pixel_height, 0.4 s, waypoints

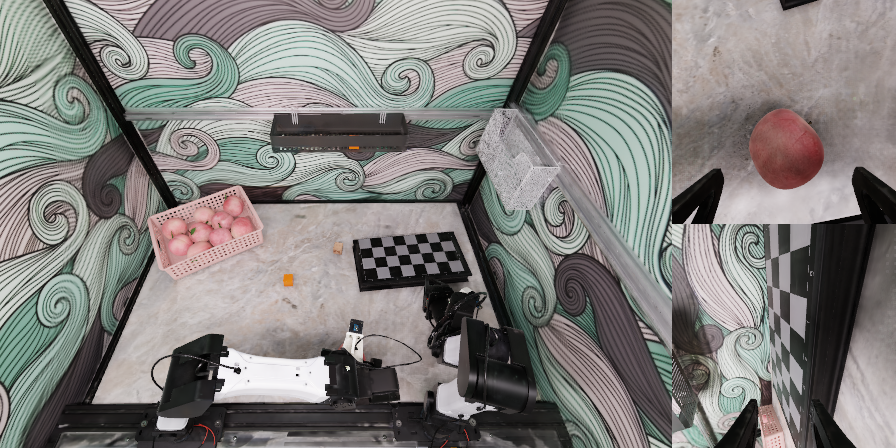R 268 819 463, -9 32 94, 3 95 -32, 36. L 35 810 247, 9 81 58, 98 2 -18, 94. Camera 902, 0 76 65, 100 0 0

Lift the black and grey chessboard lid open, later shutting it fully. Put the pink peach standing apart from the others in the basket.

R425286047500499501500 L350359040500500500501
